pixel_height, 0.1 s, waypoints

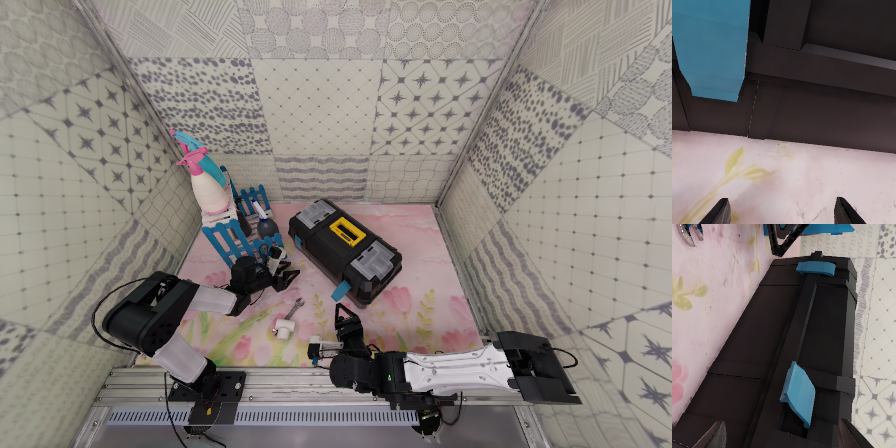R 17 663 204, -33 30 90, -9 -95 29, 60. L -160 737 391, 72 38 58, 68 -19 -71, 56. Camera 802, 0 77 64, 100 0 0

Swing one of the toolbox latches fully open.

R343313140507506501500 L283262093535497492501
